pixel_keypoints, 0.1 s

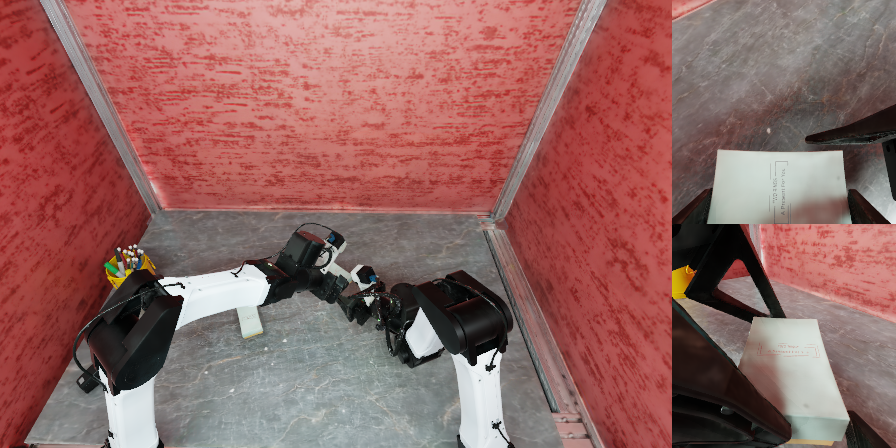R 23 161 875, -75 -36 56, 65 -55 52, 65. L -10 129 862, 48 10 87, 75 47 -46, 79. Camera 815, 0 -71 -71

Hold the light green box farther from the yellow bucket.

R548631500499610503519581499 L469580500510593502482563498
